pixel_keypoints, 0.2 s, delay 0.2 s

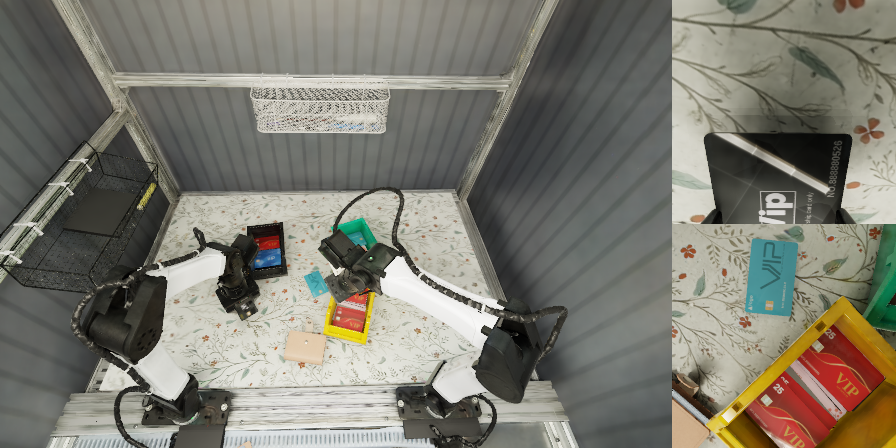R 14 158 779, -21 31 93, 86 -40 33, 0. L -271 237 886, -2 66 75, 81 -43 41, 53. Camera 871, 0 -64 -77

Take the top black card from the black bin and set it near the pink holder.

R517581500502594500509588500 L400590507421612505400629511
